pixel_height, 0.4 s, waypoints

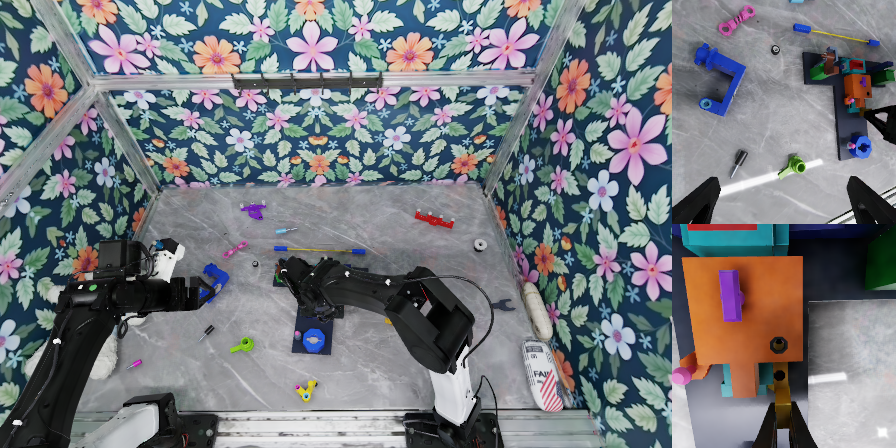R -39 844 388, 3 97 26, 100 -1 -8, 9. L -326 703 364, 38 81 45, 92 -36 -13, 91. Camera 883, -1 78 62, 100 1 0

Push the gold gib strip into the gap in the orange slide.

R326303040499500500491 L194294180500500500501
